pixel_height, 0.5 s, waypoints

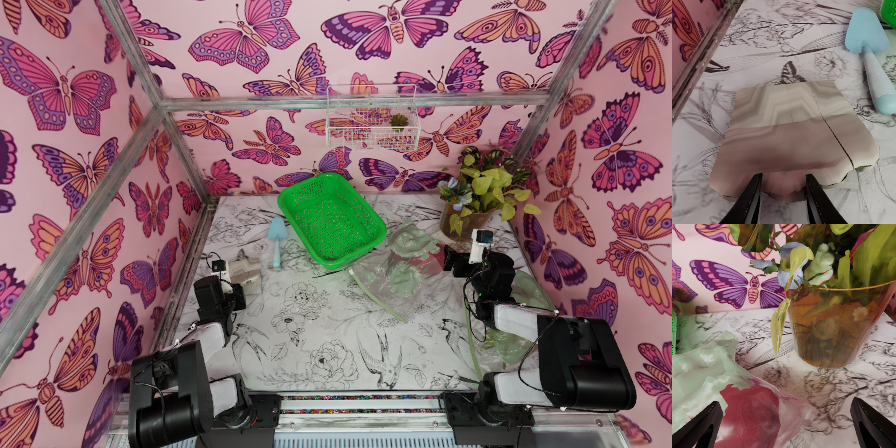R 357 753 510, -4 31 95, 100 8 2, 91. L -326 827 429, -14 61 78, 99 0 17, 30. Camera 891, -1 78 63, 100 2 0

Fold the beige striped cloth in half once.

R463249138 L232288064500500500515
